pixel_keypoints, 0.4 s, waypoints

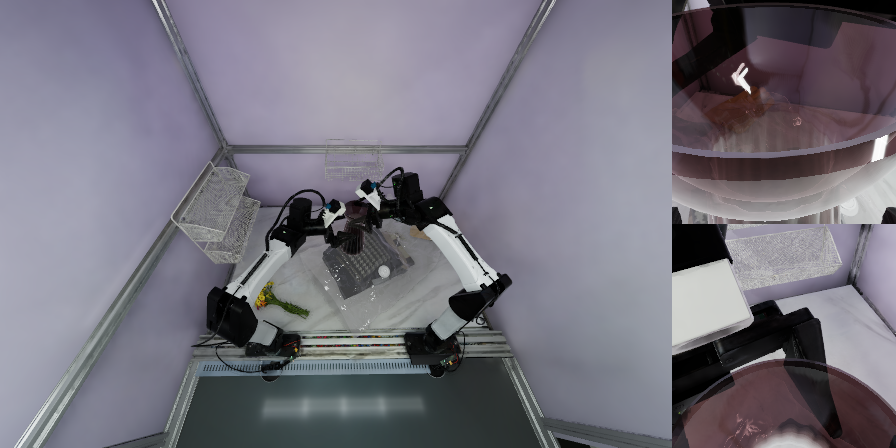R 65 -36 676, -88 9 47, 26 -74 62, 89. L 44 7 710, 95 -3 31, 23 75 -63, 93. Camera 901, 0 -63 -78

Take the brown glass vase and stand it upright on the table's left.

R554478500516500506522470495 L487502507525519506514481512
